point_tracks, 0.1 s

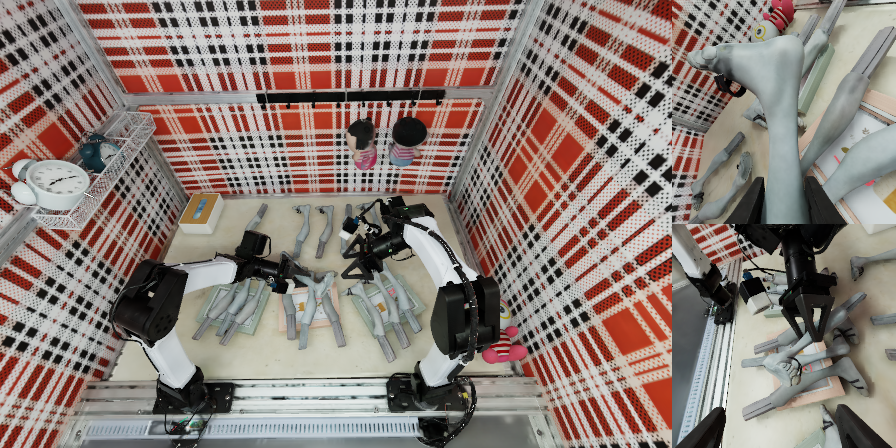R 30 109 754, -82 46 35, 7 -51 85, 79. L -93 169 862, 93 29 23, -32 94 12, 28. Camera 876, -2 -64 -77
0: (386.8, 245.1, 0.713)
1: (346.5, 277.4, 0.712)
2: (347.9, 253.5, 0.797)
10: (266.4, 269.6, 0.835)
11: (302.9, 286.6, 0.865)
12: (307.7, 272.2, 0.859)

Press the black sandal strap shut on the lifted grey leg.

0: (385.6, 248.9, 0.718)
1: (345.7, 281.6, 0.709)
2: (346.5, 259.1, 0.798)
10: (266.1, 267.0, 0.822)
11: (304.7, 280.9, 0.846)
12: (307.3, 272.9, 0.840)
